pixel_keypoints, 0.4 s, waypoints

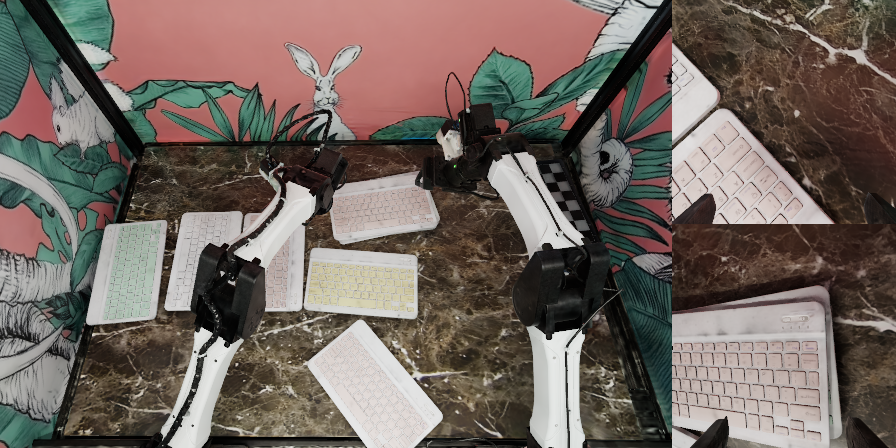R 216 -92 906, -32 13 94, 95 8 31, 66. L -122 -44 942, -48 1 88, 69 -61 39, 87. Camera 865, -2 -48 -88

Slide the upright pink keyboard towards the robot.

R631406519585423523616428516 L463474520455461518421502504
